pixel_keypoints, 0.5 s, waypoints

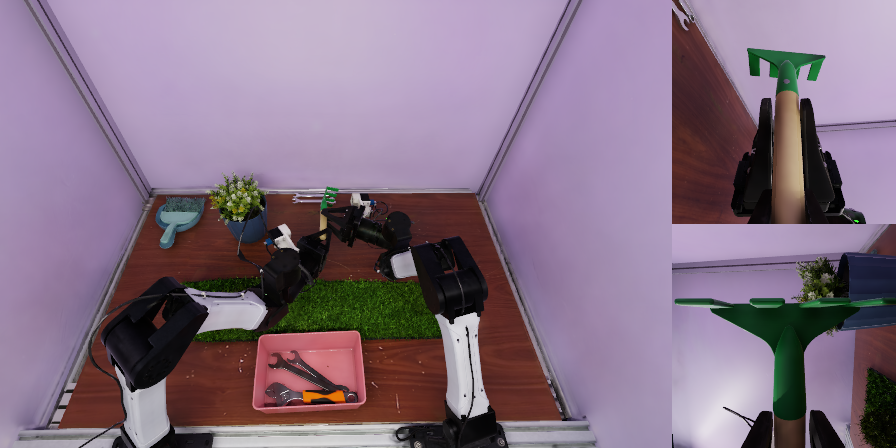R -24 -19 895, -94 -33 11, -14 64 76, 21. L -24 29 854, 47 -63 62, 16 -63 -76, 16. Camera 859, 1 -64 -76

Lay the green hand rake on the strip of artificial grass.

R536513498494477487491501508 L463568502489512509487519495
